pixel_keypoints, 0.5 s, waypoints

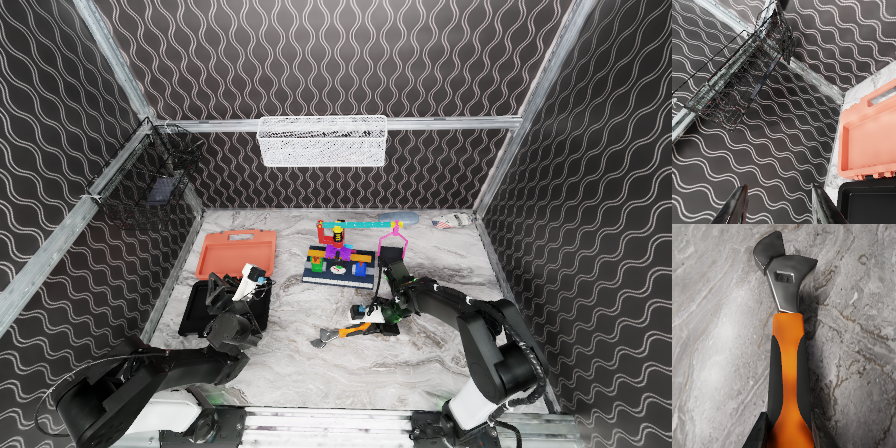R 85 298 822, -61 59 53, -16 -75 64, 26. L -302 143 748, -57 -66 49, 45 26 86, 44. Camera 870, -3 -66 -75

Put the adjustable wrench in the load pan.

R569635423533646465536635445 L404637500395583500375580500
